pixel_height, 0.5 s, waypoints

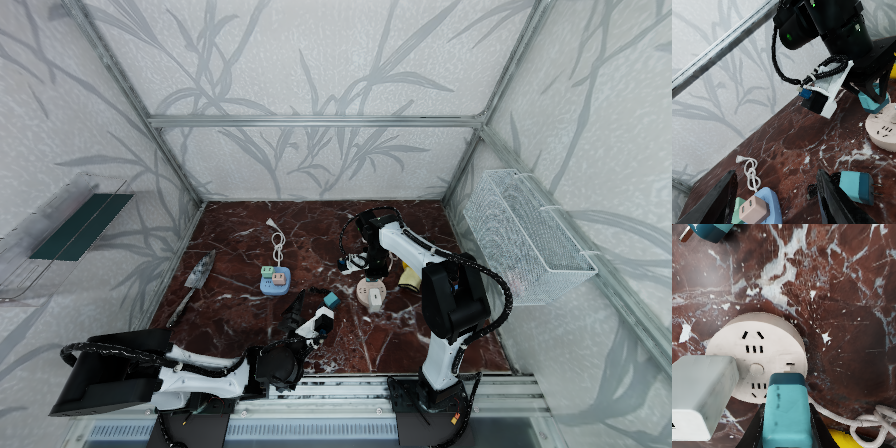R 121 713 370, 1 100 -2, -6 2 100, 26. L -63 605 239, 26 4 97, 77 59 -23, 58. Camera 797, 0 77 64, 100 0 0

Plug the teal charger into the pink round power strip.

R372274083501499501474 L312301191500500500501
